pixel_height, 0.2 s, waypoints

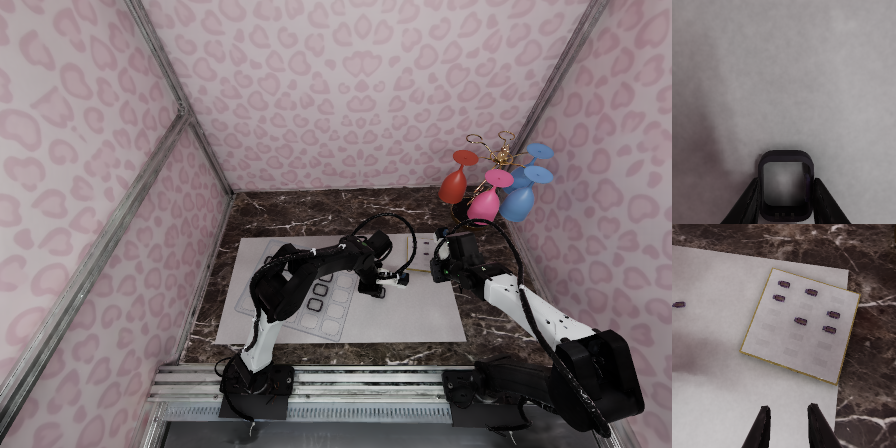R 274 779 422, -10 81 58, 98 0 18, 27. L 93 865 383, 33 94 -9, -21 -2 -98, 37. Camera 887, -4 79 61, 100 5 0

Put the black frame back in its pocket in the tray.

R438265108500500500503 L377287041501500501463
